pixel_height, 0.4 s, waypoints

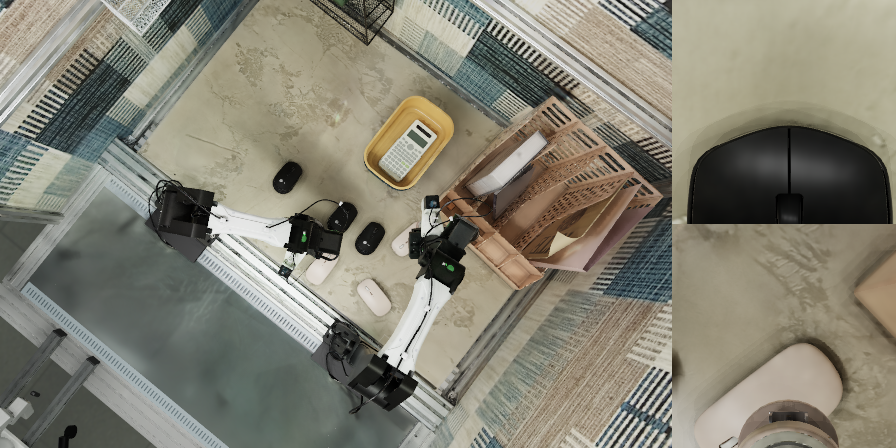R 200 1048 38, -3 93 36, 100 1 4, 35. L -103 1162 28, 0 100 0, -87 0 49, 75. Camera 1187, -2 100 6, 100 2 0

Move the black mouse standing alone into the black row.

R418179132497556495485 L307237010501501504470
